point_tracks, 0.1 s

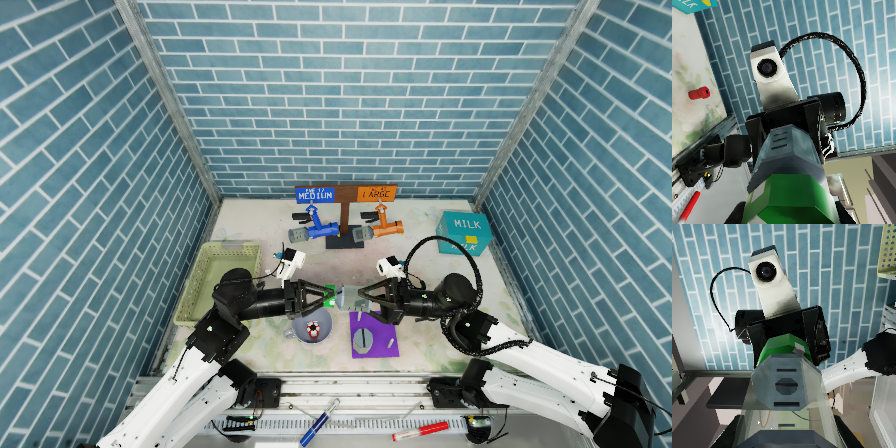R 56 161 595, -100 -9 -4, -9 68 73, 50. L -17 154 592, 99 -9 13, 7 -46 -89, 46. Camera 883, 1 -64 -77
0: (416.7, 303.0, 0.600)
1: (364.5, 290.6, 0.570)
2: (359.5, 306.3, 0.620)
10: (270.9, 302.8, 0.576)
11: (328.7, 292.2, 0.563)
12: (327.2, 299.2, 0.621)

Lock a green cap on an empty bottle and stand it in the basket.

0: (417.9, 303.3, 0.600)
1: (364.3, 295.5, 0.585)
2: (362.2, 302.0, 0.605)
10: (270.9, 302.9, 0.577)
11: (328.1, 295.0, 0.583)
12: (327.6, 297.0, 0.601)
